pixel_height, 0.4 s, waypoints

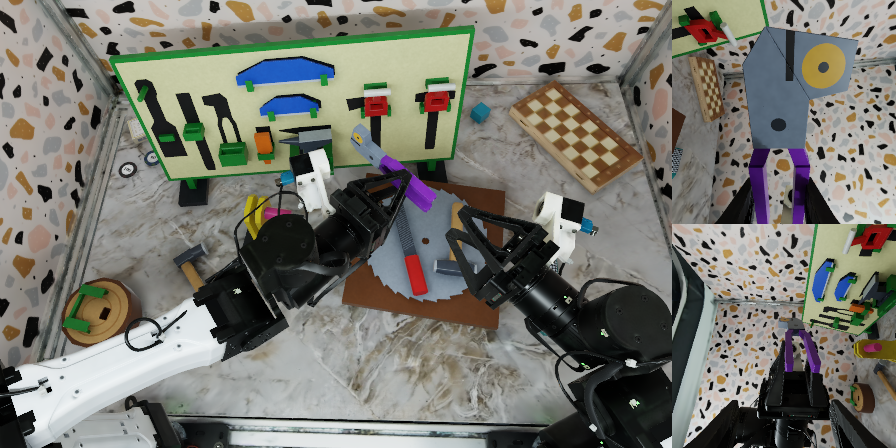R 115 513 241, -69 -9 71, -6 100 7, 67. L 46 522 305, 72 2 69, 8 -100 -5, 33. Camera 860, -5 90 44, 100 6 0

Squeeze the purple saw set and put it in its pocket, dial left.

R464228347500500500499 L399182350503500496467
